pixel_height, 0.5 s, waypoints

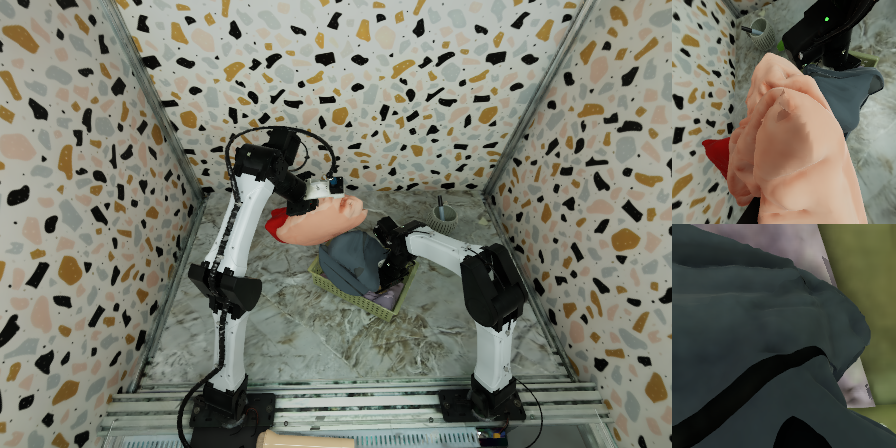R 138 833 436, -25 96 -13, 80 28 54, 30. L -40 571 530, 53 81 25, -1 30 -95, 12. Camera 875, 0 77 64, 100 0 0

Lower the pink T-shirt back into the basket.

R394270118527544494470 L320206304500500500488
